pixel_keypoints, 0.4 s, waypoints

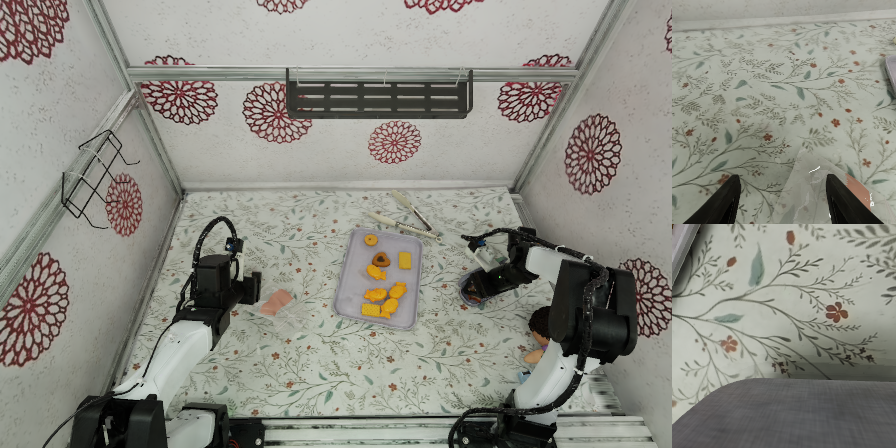R 373 174 975, -35 40 85, 89 -14 43, 37. L -221 125 879, 10 -23 97, 99 9 -8, 62. Camera 877, 0 -65 -76

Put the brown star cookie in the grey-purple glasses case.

R669578500626600497646591503 L391607500426579500395573500
